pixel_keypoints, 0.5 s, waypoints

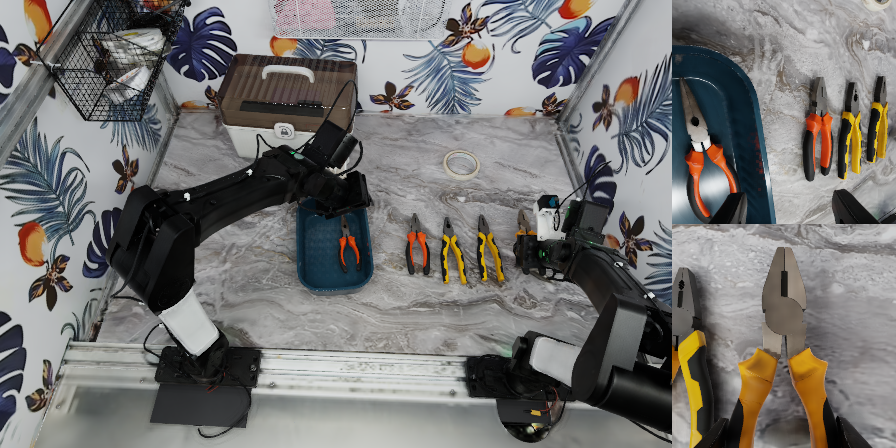R 430 55 884, 6 -2 100, 100 3 -6, 57. L 46 -40 838, 50 21 84, 86 -26 -45, 46. Camera 834, -1 -54 -84

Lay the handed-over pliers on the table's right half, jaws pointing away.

R718543536682541529698542533 L502467521524497545496501518
